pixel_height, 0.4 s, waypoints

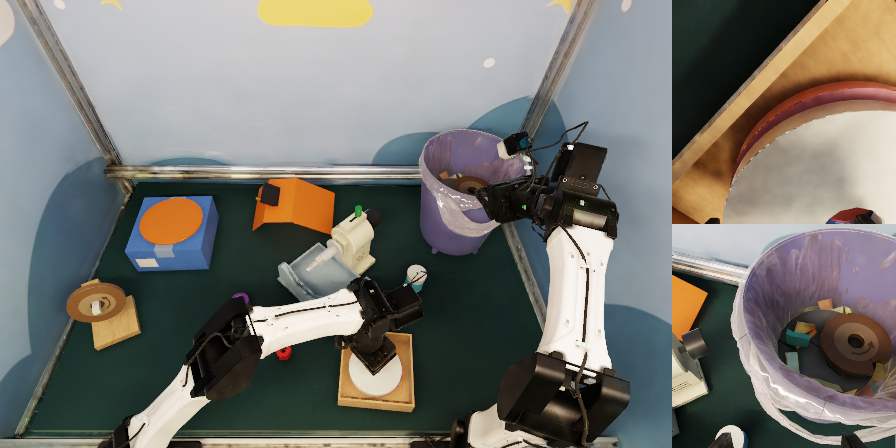R 315 536 539, -25 56 79, 95 -1 31, 49. L 83 842 333, 6 100 5, 64 0 -77, 60. Camera 882, 1 76 64, 100 -2 0

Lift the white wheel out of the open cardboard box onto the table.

R479232308497466500493 L364354034500499500501
